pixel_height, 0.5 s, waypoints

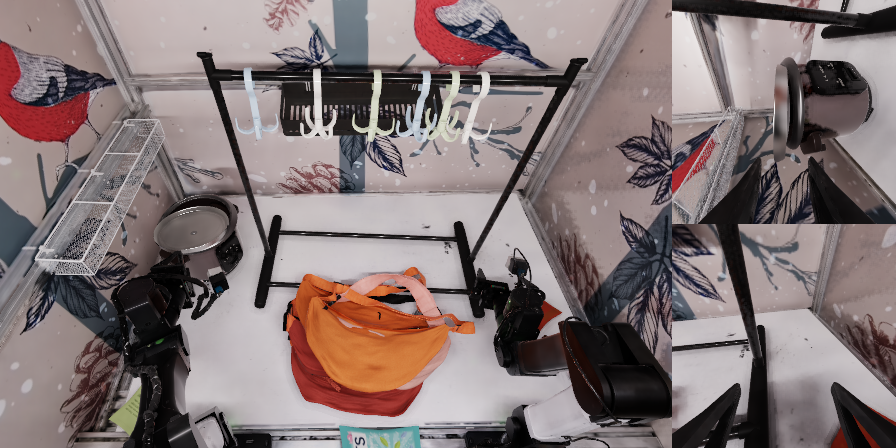R 403 784 494, 20 25 95, 98 0 -20, 90. L -351 673 460, -10 22 97, 5 97 -22, 44. Camera 882, -1 76 65, 100 1 0

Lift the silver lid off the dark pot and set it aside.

R500276098 L179261217504500502499
